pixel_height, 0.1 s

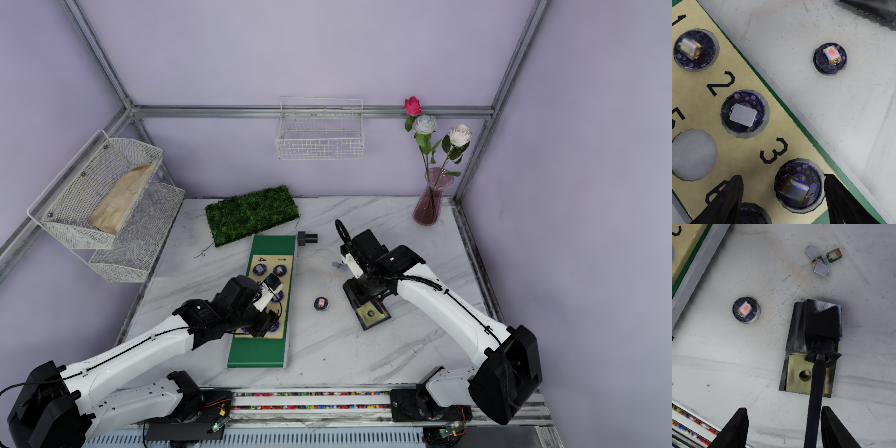R 68 726 368, -20 94 27, 84 3 54, 51. L -186 795 338, 35 83 43, 77 1 -64, 57. Camera 897, 0 77 63, 100 0 0

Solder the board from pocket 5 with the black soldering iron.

R375290196501528499501 L268312102500500500501
